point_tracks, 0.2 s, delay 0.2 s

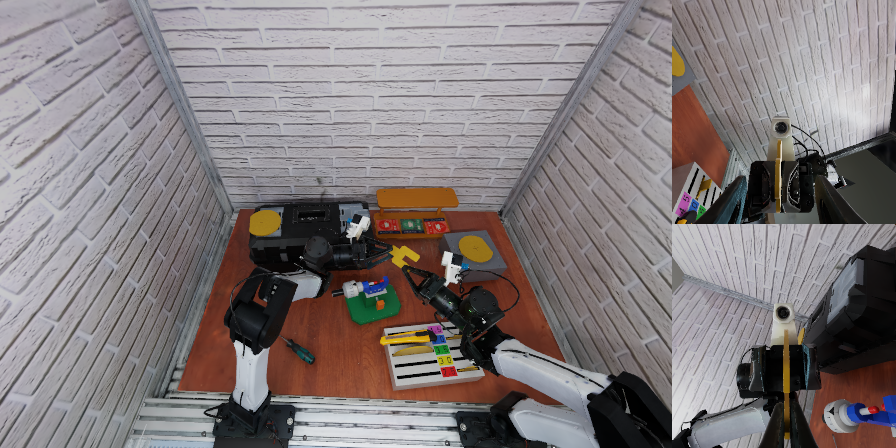R 183 119 734, -69 -59 43, 20 41 89, 3. L 137 73 762, 98 -11 -16, -19 -40 -90, 48. Camera 894, -2 -65 -76
0: (447.2, 303.4, 0.683)
1: (407.4, 269.3, 0.724)
2: (407.2, 271.6, 0.744)
10: (343.2, 255.6, 0.781)
11: (387.2, 247.3, 0.732)
12: (387.9, 255.4, 0.793)

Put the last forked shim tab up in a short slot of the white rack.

0: (447.2, 303.5, 0.683)
1: (407.3, 269.4, 0.725)
2: (407.2, 271.5, 0.743)
10: (347.7, 255.2, 0.779)
11: (392.1, 246.7, 0.729)
12: (392.4, 254.7, 0.791)
